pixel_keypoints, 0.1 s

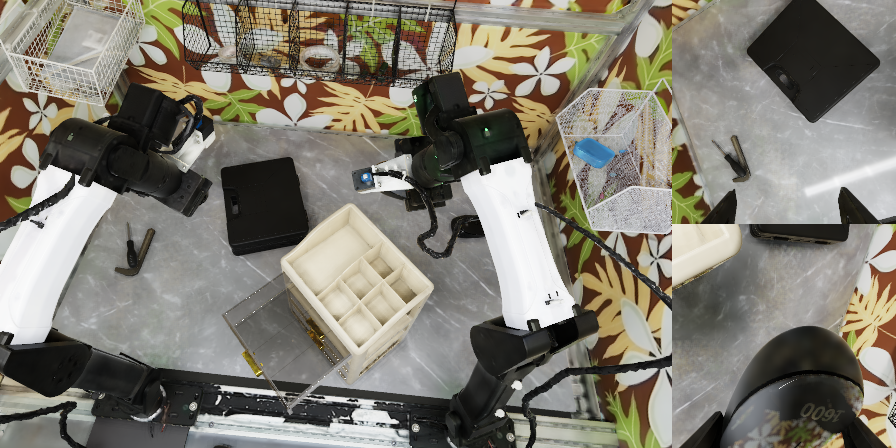R 121 -75 713, -20 9 98, -18 -98 5, 70. L -256 -62 709, 3 8 100, 86 51 -6, 66. Camera 887, 3 -52 -86

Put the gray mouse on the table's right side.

R604404548577452540572411539 L319426500373466500330427500
